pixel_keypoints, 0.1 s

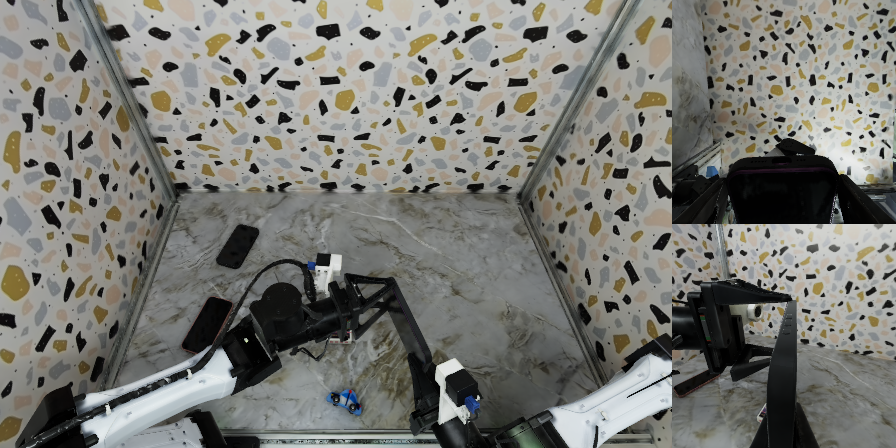R 128 216 589, -38 -72 59, 93 -28 25, 11. L 80 125 639, 93 -27 24, 1 -64 -77, 74. Camera 889, 1 -65 -76

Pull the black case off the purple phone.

R619844498565731498575722493 L485641502555589508548624495
